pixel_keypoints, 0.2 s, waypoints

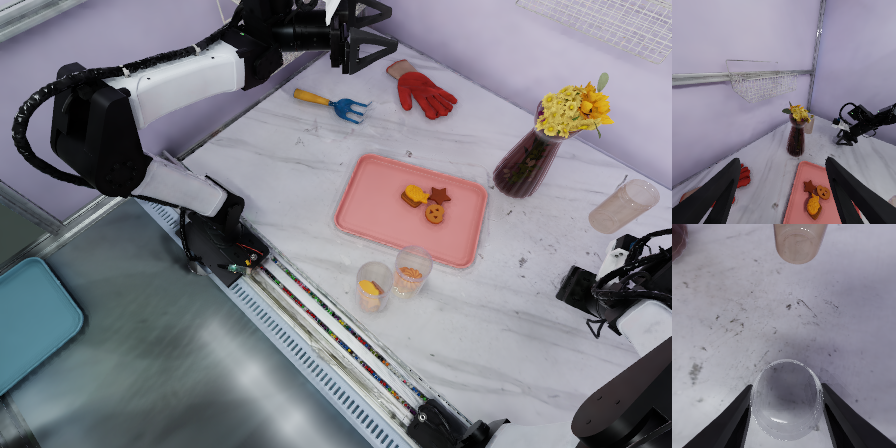R 475 125 699, 27 -3 96, 88 41 -24, 66. L 79 -309 580, 100 -2 1, 2 88 -48, 83. Camera 716, -2 -47 -88

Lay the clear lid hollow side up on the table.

R769623515721589510760615516 L474213502552243500546181505
